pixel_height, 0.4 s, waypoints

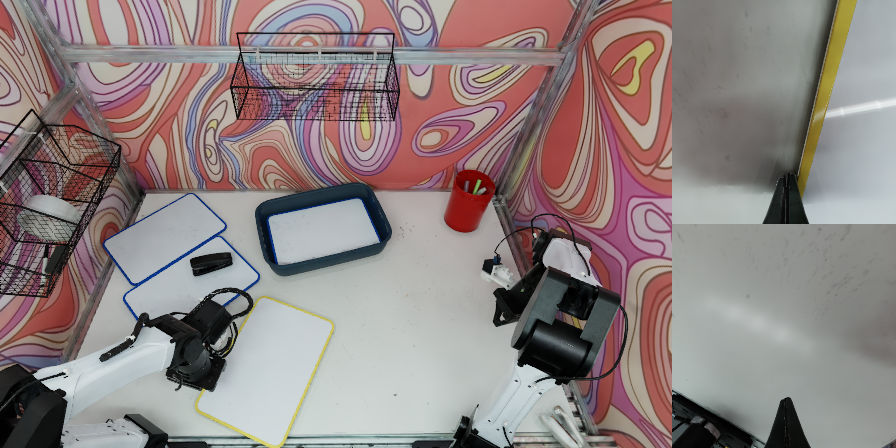R 365 813 404, -29 95 -10, 90 31 30, 0. L -290 870 293, -10 99 6, 96 11 -26, 0. Camera 883, 0 76 65, 100 0 0

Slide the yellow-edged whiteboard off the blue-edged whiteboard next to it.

R498321071500500500500 L220398012497472499500
